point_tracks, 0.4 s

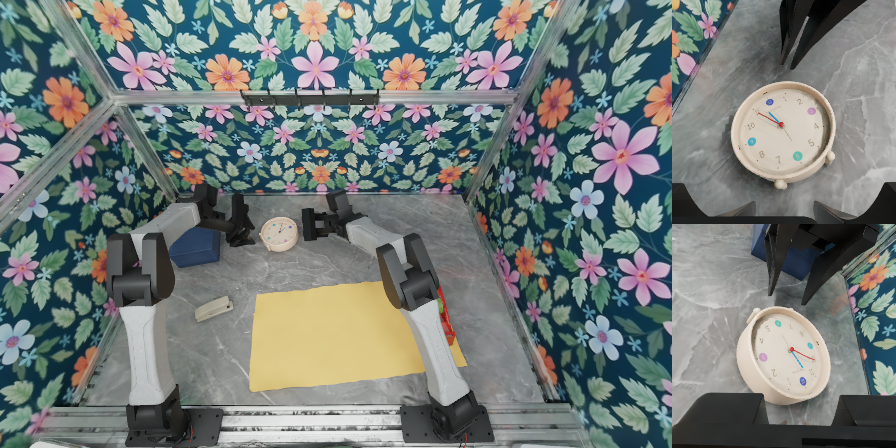R -98 14 963, -84 11 52, -10 -99 6, 14. L -282 38 953, 73 20 65, 18 86 -47, 53. Camera 806, 0 -63 -78
0: (336.9, 224.1, 0.900)
1: (307.3, 233.2, 0.962)
2: (306.4, 223.2, 0.964)
10: (215.3, 228.6, 0.875)
11: (252.0, 245.4, 0.935)
12: (251.1, 226.0, 0.970)

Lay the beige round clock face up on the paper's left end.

0: (337.1, 224.9, 0.920)
1: (306.6, 233.7, 0.974)
2: (305.2, 223.8, 0.974)
10: (215.3, 228.6, 0.875)
11: (252.0, 245.5, 0.935)
12: (251.1, 225.9, 0.970)
